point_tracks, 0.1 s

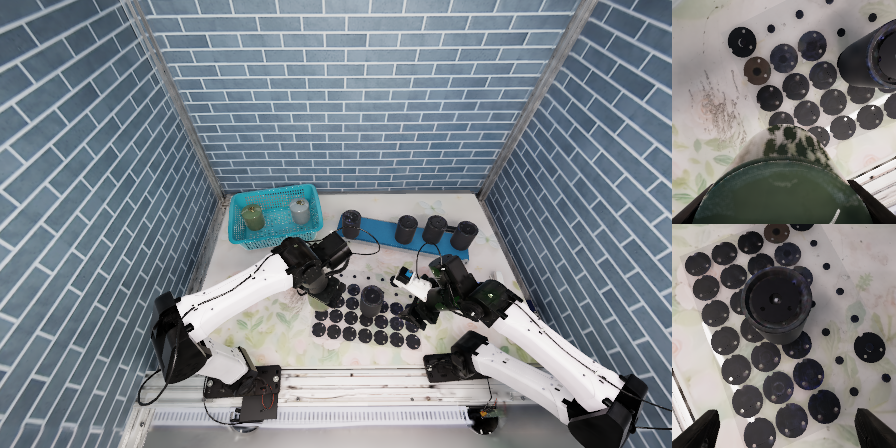R 204 220 769, -50 30 81, 50 -66 55, 85. L -40 179 747, 11 43 90, 86 41 -30, 78. Camera 883, -1 -63 -78
0: (443.8, 299.2, 0.671)
1: (401.9, 318.5, 0.740)
2: (415.3, 287.5, 0.798)
10: (313.3, 278.5, 0.640)
11: (336.8, 298.3, 0.733)
12: (306.4, 281.2, 0.762)

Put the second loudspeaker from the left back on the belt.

0: (429.4, 292.6, 0.683)
1: (388.3, 308.8, 0.757)
2: (405.2, 280.3, 0.812)
10: (303.5, 277.9, 0.630)
11: (328.9, 295.3, 0.724)
12: (302.5, 279.7, 0.753)
